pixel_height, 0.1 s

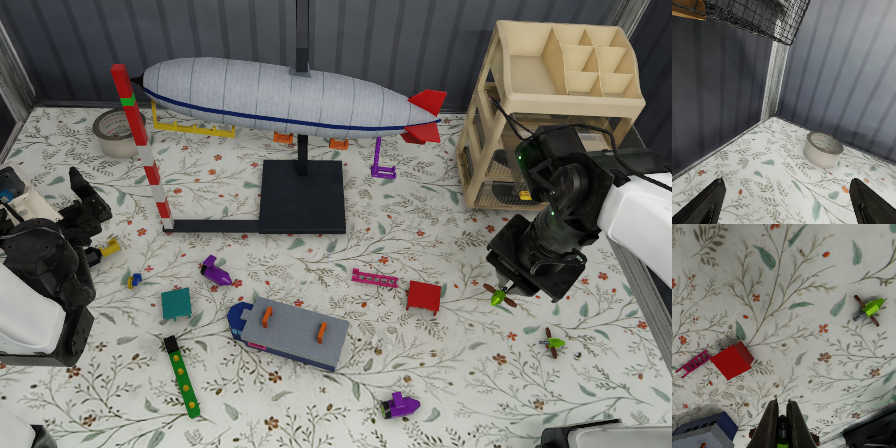R 262 567 364, -4 99 15, 72 14 -68, 5. L -384 544 484, -47 -3 88, 87 -19 46, 88. Camera 696, 4 78 63, 100 -5 0

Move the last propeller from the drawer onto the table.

R501294112506489498495 L044190153
